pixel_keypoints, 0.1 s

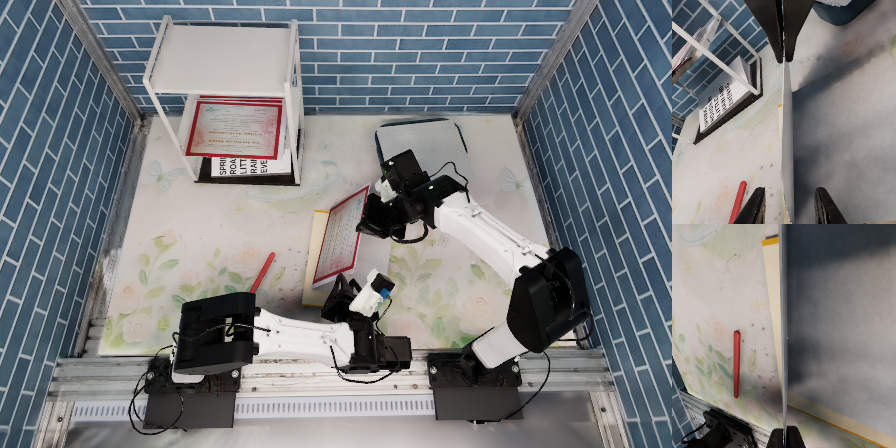R 57 9 905, -57 28 77, 79 42 44, 2. L 22 125 868, -7 -67 74, 78 43 46, 29. Camera 963, 2 -46 -89

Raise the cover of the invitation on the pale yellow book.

R565484497525506499530510496 L517651512515583503509578518
